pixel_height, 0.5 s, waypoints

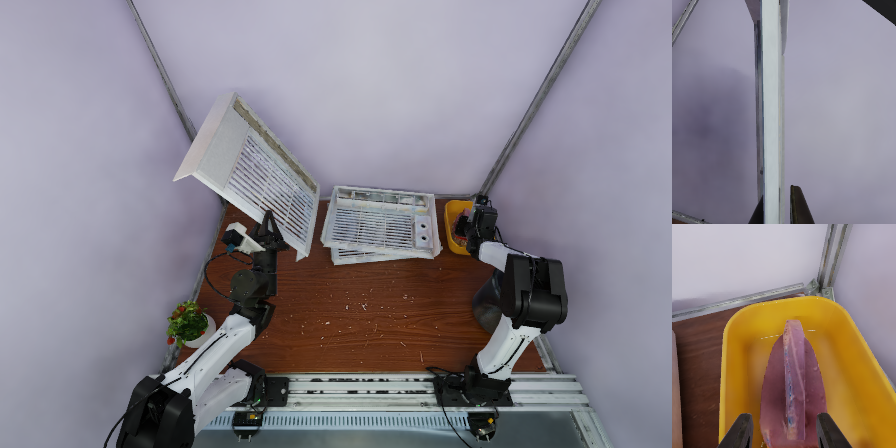R 468 766 627, 27 51 82, 95 -1 -31, 41. L -184 509 442, -3 -41 91, 87 -46 -18, 11. Camera 891, -2 78 63, 100 2 0

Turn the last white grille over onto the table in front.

R470221128503500499499 L290238365494493558489
